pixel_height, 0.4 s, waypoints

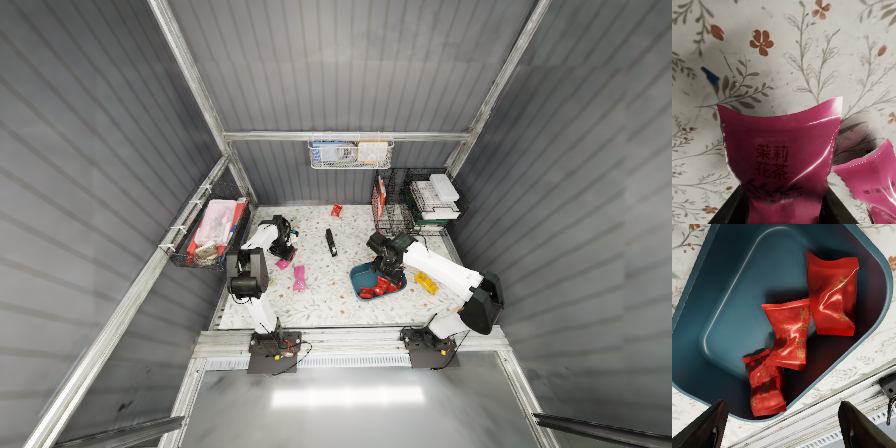R 196 740 321, 2 100 3, 80 0 -60, 74. L -246 820 454, 3 100 0, 89 -3 -45, 43. Camera 882, 0 78 63, 100 0 0

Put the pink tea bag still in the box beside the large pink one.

R384277141501500498501 L287259034506500500490
